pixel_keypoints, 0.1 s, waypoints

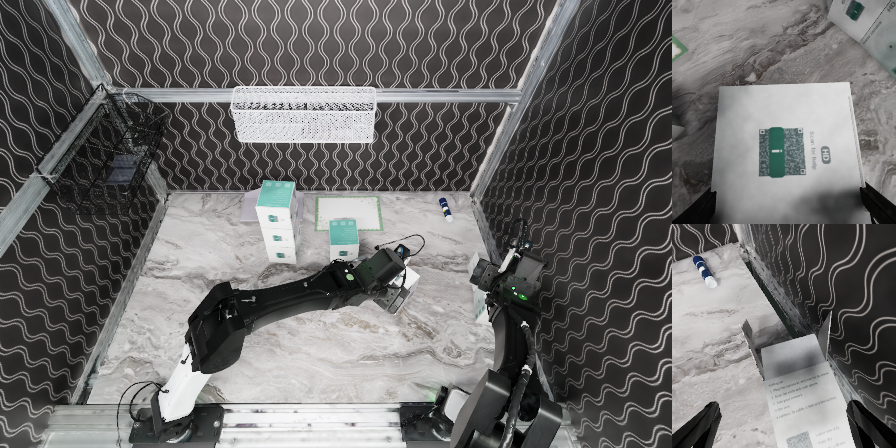R 420 134 842, 36 -9 93, 87 38 -30, 92. L 137 159 855, 47 14 87, 71 53 -47, 81. Camera 895, 1 -63 -78

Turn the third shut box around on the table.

R669598500642564500687592500 L539596504573599506543570499
